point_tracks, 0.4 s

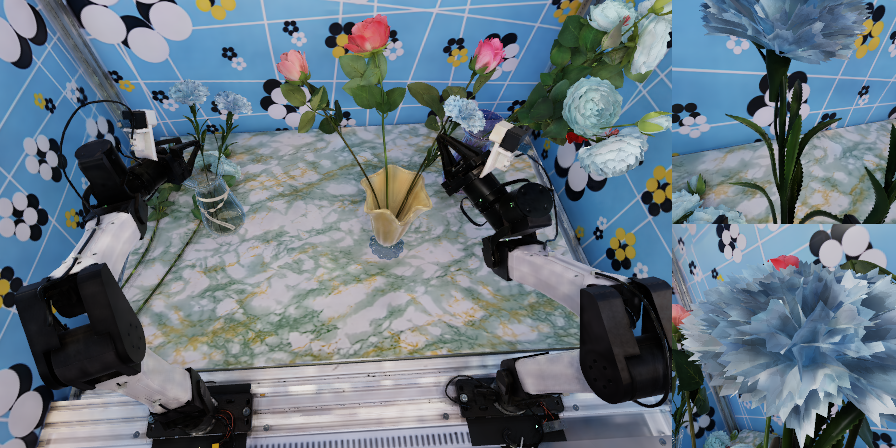R 198 -152 683, -59 -80 13, 68 -40 62, 4. L -313 -166 778, 43 -67 61, 89 20 -41, 51. Camera 827, -2 -53 -85
0: (486.1, 192.8, 0.667)
1: (440.9, 142.8, 0.675)
2: (447.4, 139.4, 0.690)
10: (142.8, 178.4, 0.705)
11: (198.2, 146.1, 0.763)
12: (173.5, 142.4, 0.792)

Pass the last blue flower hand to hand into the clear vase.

0: (496.6, 162.2, 0.598)
1: (437.5, 115.8, 0.604)
2: (443.2, 110.7, 0.615)
10: (99.0, 208.3, 0.607)
11: (168.5, 170.0, 0.660)
12: (140.9, 159.5, 0.687)
